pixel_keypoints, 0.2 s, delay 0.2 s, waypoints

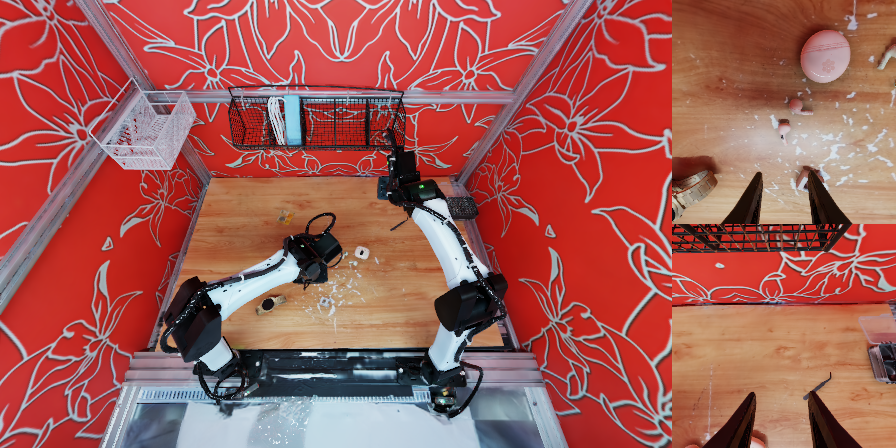R 171 -122 777, -1 -25 97, 100 2 2, 42. L -77 171 792, -2 36 93, 100 -5 3, 38. Camera 850, 1 -51 -86

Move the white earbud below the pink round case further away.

R572430436549413430566412433 L473569501483578500469579500
